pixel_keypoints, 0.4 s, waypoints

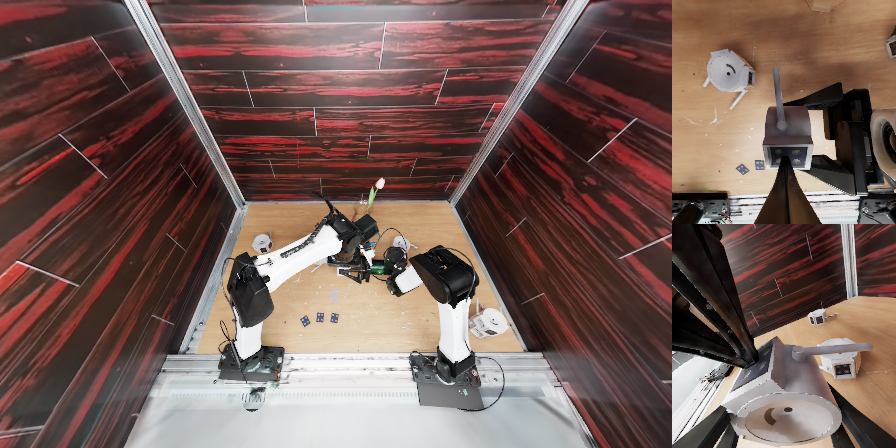R 33 156 752, -100 -3 5, 5 -46 88, 72. L 25 133 703, 0 45 90, 100 6 -3, 0. Camera 795, -1 -63 -78

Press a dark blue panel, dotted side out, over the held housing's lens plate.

R541564499509569524509556476 L509541505511557505505557505
